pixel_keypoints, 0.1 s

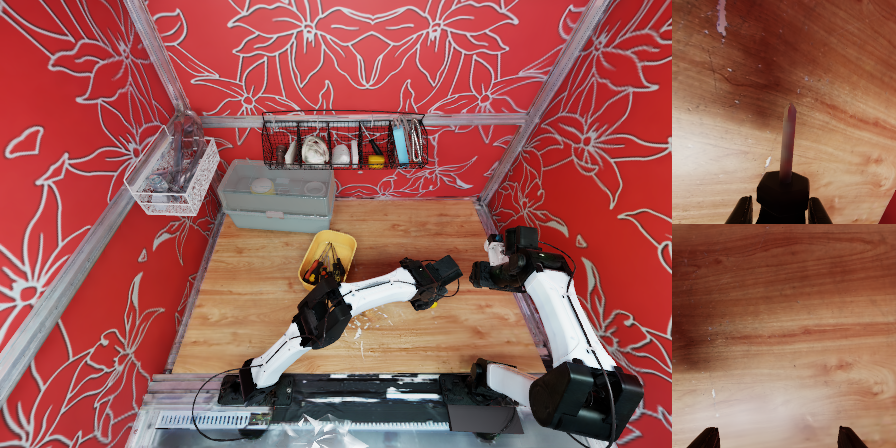R 429 162 790, 2 31 95, 99 12 -5, 60. L 284 223 845, 36 37 86, 83 -55 -11, 30. Camera 890, -1 -64 -77

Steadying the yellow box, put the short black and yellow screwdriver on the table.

R685550486646554495679563484 L599610462607615464601620462
